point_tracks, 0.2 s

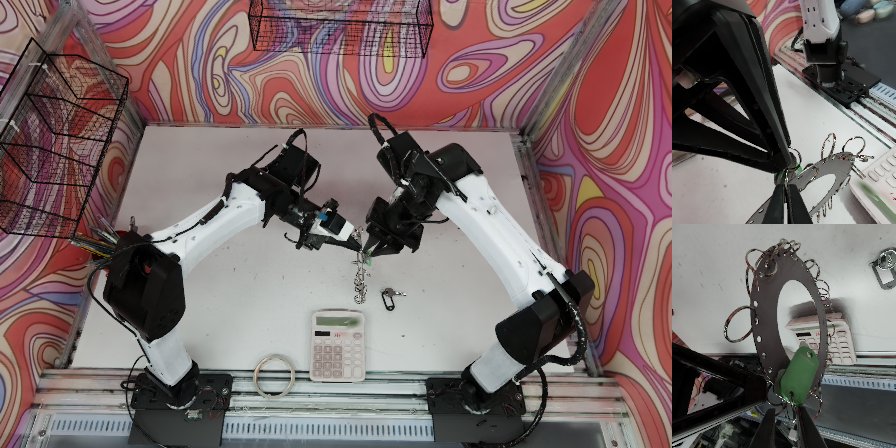R 68 46 774, -45 55 70, 84 53 12, 13. L 35 42 793, 84 52 15, -50 85 -17, 2. Camera 932, 1 -50 -87
0: (408.5, 211.5, 0.690)
1: (364.7, 243.7, 0.772)
2: (379.3, 252.8, 0.776)
10: (301.1, 213.0, 0.774)
11: (351.4, 250.6, 0.791)
12: (356.9, 241.0, 0.795)

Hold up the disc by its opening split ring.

0: (403.3, 210.6, 0.669)
1: (365.1, 241.8, 0.761)
2: (381.0, 249.6, 0.765)
10: (297.0, 221.0, 0.779)
11: (351.1, 252.9, 0.792)
12: (355.2, 243.5, 0.797)
